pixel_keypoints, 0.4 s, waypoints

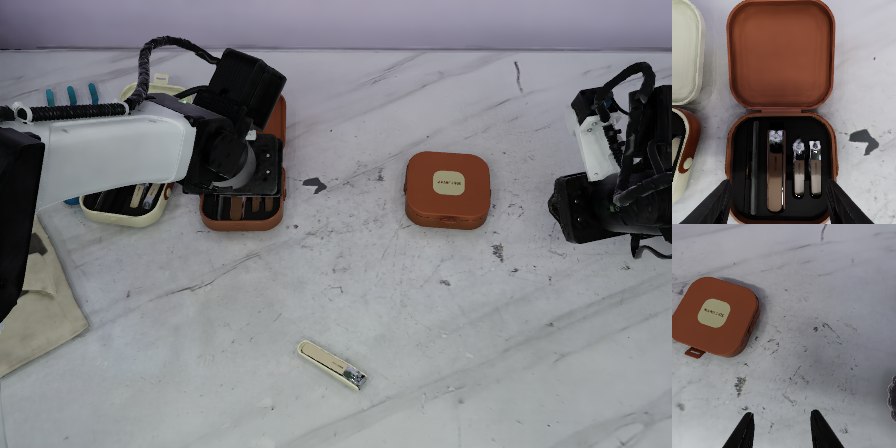R 266 -24 782, -15 -3 99, 97 -19 14, 38. L -120 -65 863, -3 2 100, 100 1 3, 65. Camera 724, -1 -59 -80

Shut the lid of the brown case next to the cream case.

R796467500710475500762460500 L389390492441402492367402494
